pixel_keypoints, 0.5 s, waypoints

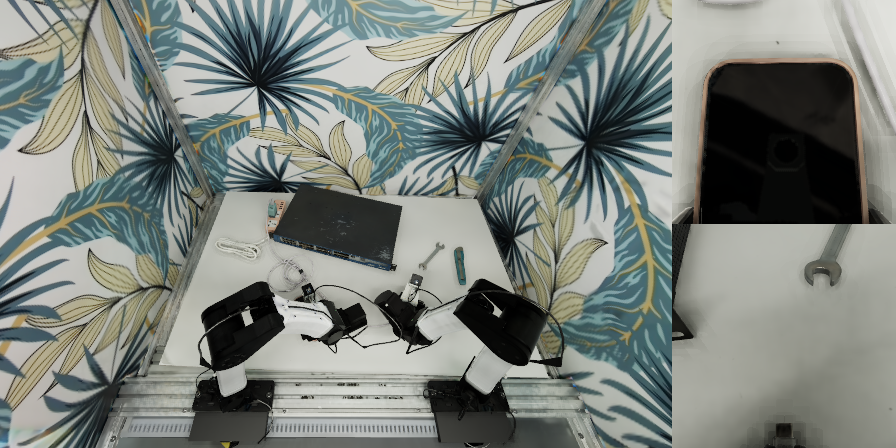R 234 232 922, 29 -27 92, 93 31 -21, 9. L -68 288 871, -29 9 95, 89 -34 30, 74. Camera 875, 2 -63 -78

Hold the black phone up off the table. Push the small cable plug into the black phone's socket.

R571631470570602474576604476 L487645456486626455469637469
